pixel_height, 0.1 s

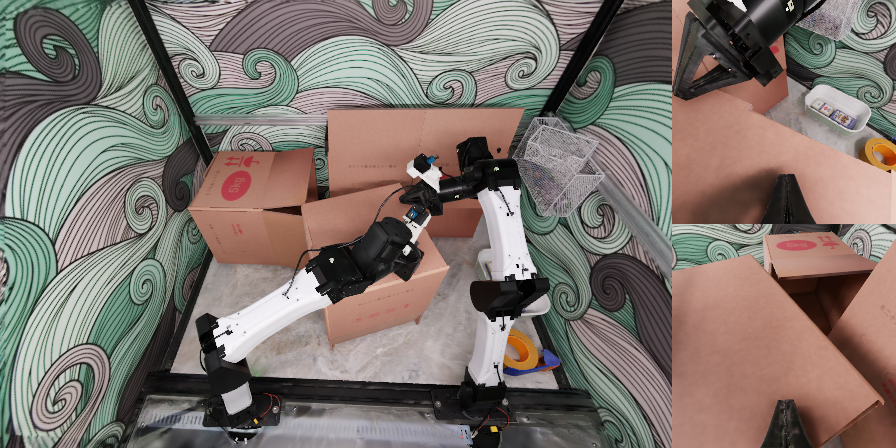R 164 537 524, -86 47 20, 22 -1 98, 0. L 163 537 378, 66 46 60, 68 0 -74, 0. Camera 911, -2 77 64, 100 2 0

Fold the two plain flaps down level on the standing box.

R415191409498516507500 L415235411505499495500
